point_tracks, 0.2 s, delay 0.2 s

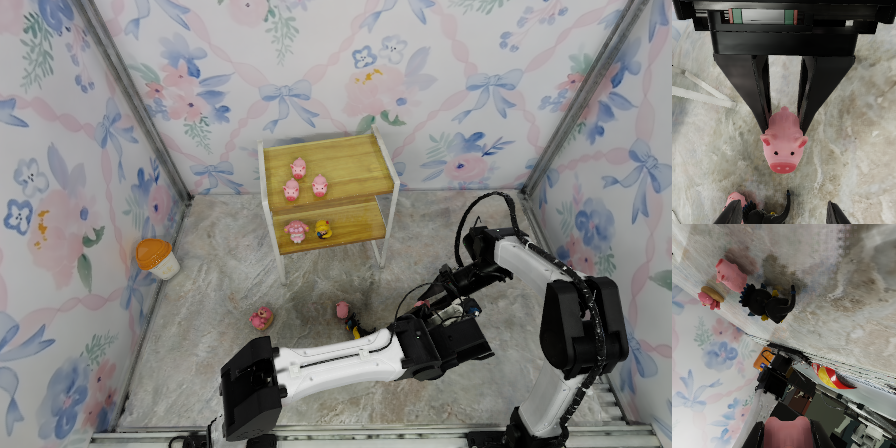R 211 186 837, -78 53 31, 56 83 -1, 22. L 184 204 760, 19 -10 98, 55 83 -2, 47. Camera 907, -2 -61 -79
0: (472.3, 278.4, 0.799)
1: (421.0, 295.9, 0.837)
2: (431.1, 310.7, 0.836)
10: (425.4, 344.1, 0.643)
11: (431.3, 332.8, 0.759)
12: (413.8, 306.5, 0.760)

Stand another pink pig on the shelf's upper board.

0: (472.3, 278.4, 0.799)
1: (421.6, 296.7, 0.837)
2: (430.5, 309.9, 0.837)
10: (427.2, 338.3, 0.662)
11: (432.7, 327.5, 0.779)
12: (416.4, 301.9, 0.779)
